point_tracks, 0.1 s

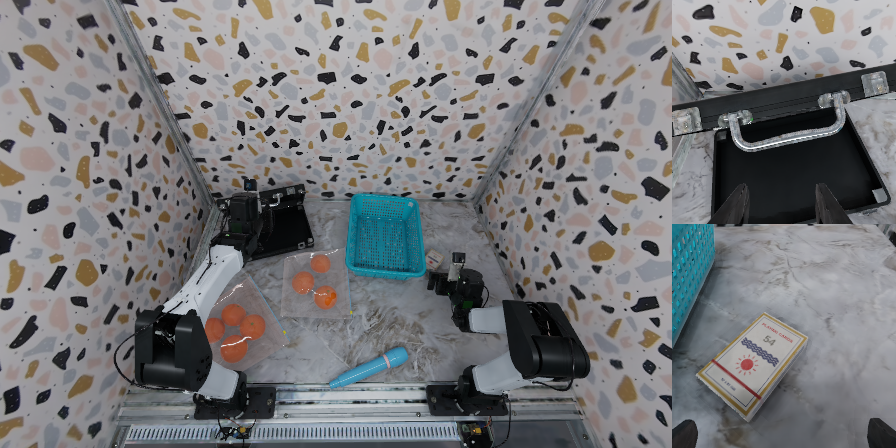R 372 166 943, 7 -36 93, 100 6 -5, 95. L -237 -39 845, -11 -37 92, 99 -3 10, 36. Camera 882, 2 -64 -77
0: (457.8, 293.7, 0.831)
1: (428.5, 271.7, 0.946)
2: (463.0, 274.0, 0.940)
10: (251.0, 226.0, 0.734)
11: (267.5, 211.0, 0.848)
12: (248.5, 211.4, 0.842)

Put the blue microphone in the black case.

0: (457.8, 293.7, 0.831)
1: (428.5, 271.6, 0.946)
2: (463.0, 273.9, 0.940)
10: (254.4, 234.7, 0.715)
11: (273.2, 220.6, 0.830)
12: (253.8, 219.7, 0.826)
